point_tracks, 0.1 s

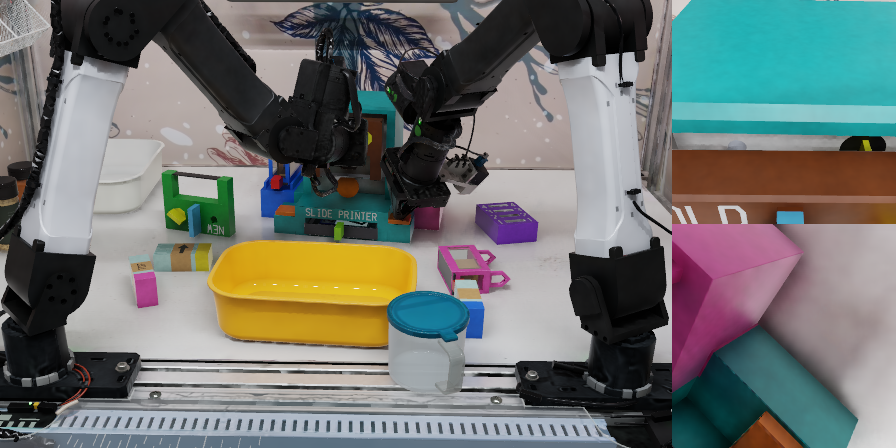R 98 -18 1164, -21 65 73, 32 75 -58, 0. L 6 -124 1154, 18 -12 98, 98 7 -17, 8. Camera 467, 0 -93 -37
0: (424.8, 154.6, 1.077)
1: (398.8, 207.2, 1.170)
2: (403.8, 217.1, 1.158)
10: (324.5, 142.0, 1.037)
11: (349.3, 140.8, 1.152)
12: (330.9, 139.9, 1.157)

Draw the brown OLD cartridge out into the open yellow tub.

0: (424.1, 158.2, 1.080)
1: (398.7, 210.6, 1.173)
2: (403.6, 220.5, 1.162)
10: (316.4, 143.8, 1.007)
11: (337.6, 146.2, 1.123)
12: (323.9, 145.1, 1.126)
